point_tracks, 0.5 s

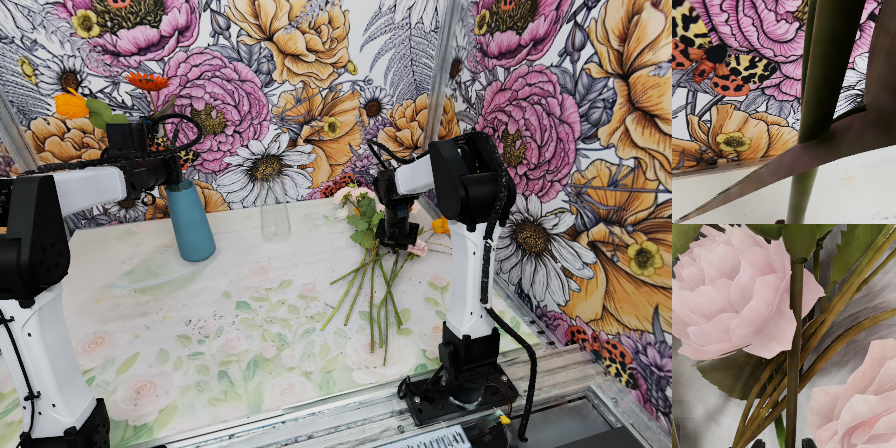R 165 72 936, 15 64 75, 94 15 -31, 18. L -400 -138 846, -5 -25 97, 100 -7 4, 3. Camera 633, 0 -82 -57
0: (396.8, 222.1, 0.846)
1: (390.7, 249.8, 0.942)
2: (404.6, 252.2, 0.930)
10: (147.9, 172.7, 0.730)
11: (175.7, 167.0, 0.846)
12: (166.1, 167.6, 0.846)

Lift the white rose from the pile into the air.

0: (396.7, 222.1, 0.846)
1: (390.7, 249.8, 0.942)
2: (404.5, 252.2, 0.930)
10: (150.0, 174.6, 0.738)
11: (177.2, 169.2, 0.855)
12: (168.7, 169.7, 0.854)
